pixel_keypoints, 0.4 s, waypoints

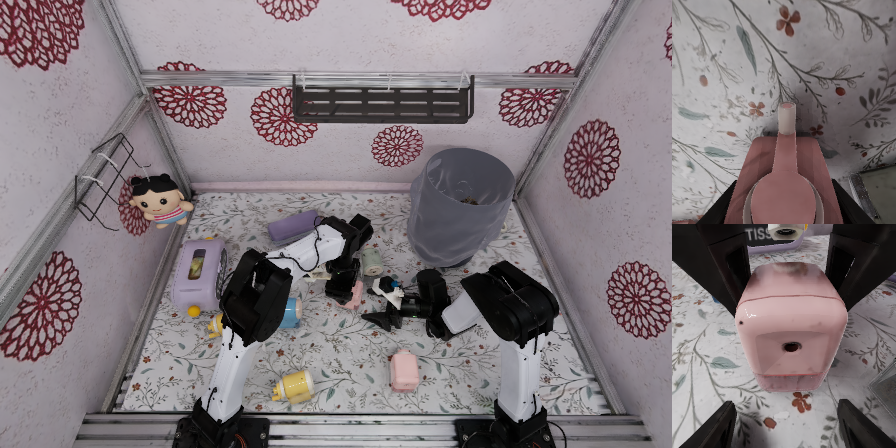R 91 217 941, -90 4 43, 26 -73 63, 74. L 24 181 930, 9 67 74, 26 -73 63, 56. Camera 879, 0 -65 -76

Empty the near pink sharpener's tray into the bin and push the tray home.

R576623501529640503536599498 L506567510511590505505621513
